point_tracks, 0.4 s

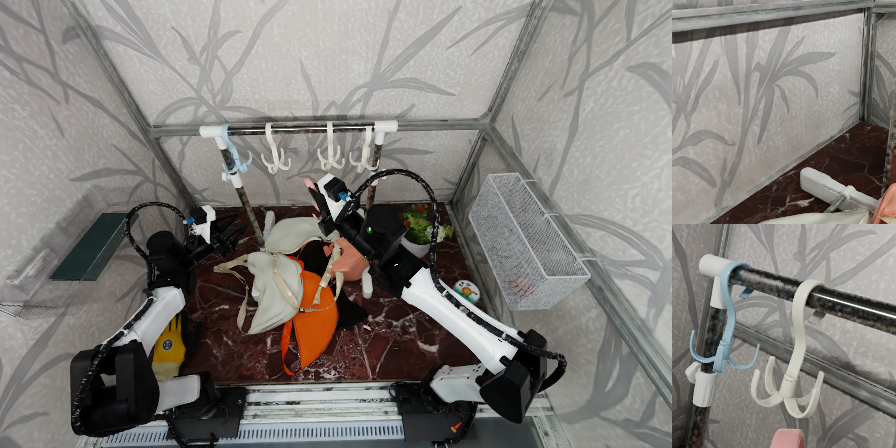R -45 -73 602, -68 -67 31, 73 -64 22, 9. L -269 -3 756, 71 -57 40, 70 56 -44, 47. Camera 897, -1 -65 -76
0: (353.6, 227.4, 0.565)
1: (310.4, 194.7, 0.599)
2: (320.5, 186.5, 0.605)
10: (198.2, 249.4, 0.707)
11: (245.0, 229.8, 0.741)
12: (231.6, 216.0, 0.770)

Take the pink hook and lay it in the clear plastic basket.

0: (366.1, 233.9, 0.574)
1: (316.9, 212.2, 0.609)
2: (322.0, 205.5, 0.616)
10: (205.7, 251.0, 0.676)
11: (257.9, 243.9, 0.706)
12: (249.0, 225.6, 0.742)
